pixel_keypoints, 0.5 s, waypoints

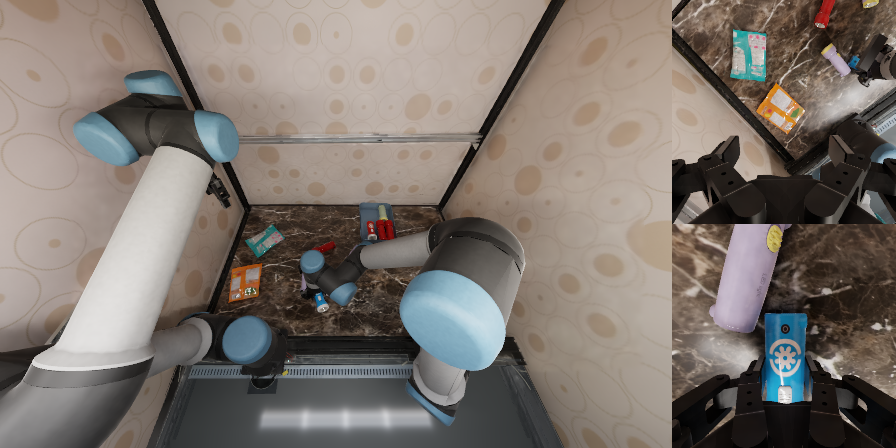R -74 299 865, 0 64 77, 92 -30 24, 34. L -344 -75 603, -1 64 77, 77 50 -41, 85. Camera 884, 0 -64 -77

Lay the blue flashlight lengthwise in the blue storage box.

R478570399479593415483590406 L363409500
